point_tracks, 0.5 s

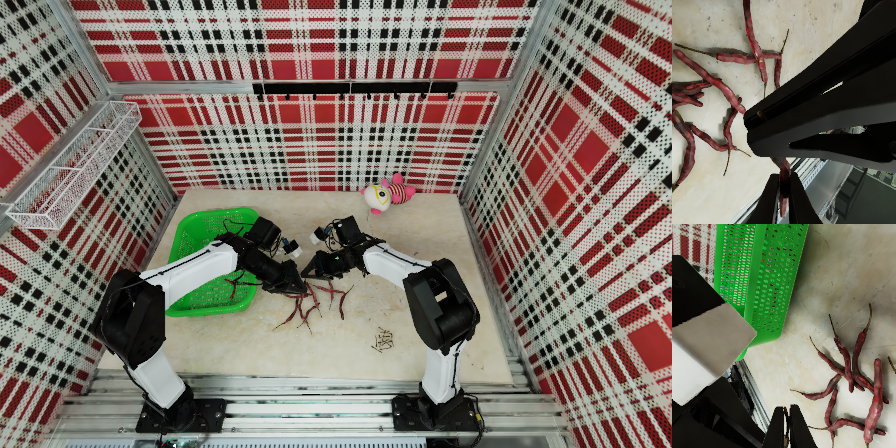R -85 142 868, -84 37 41, 52 28 81, 3. L -94 178 836, 69 55 47, 70 -34 -63, 6. Camera 878, 0 -64 -77
0: (341.9, 260.6, 0.820)
1: (303.5, 273.7, 0.859)
2: (308.3, 274.9, 0.878)
10: (266.0, 268.2, 0.780)
11: (304.4, 288.6, 0.828)
12: (298.4, 290.6, 0.844)

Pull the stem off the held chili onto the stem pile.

0: (348.2, 255.6, 0.818)
1: (309.8, 268.9, 0.860)
2: (314.1, 270.1, 0.876)
10: (265.6, 267.8, 0.780)
11: (303.4, 288.4, 0.829)
12: (298.0, 290.2, 0.844)
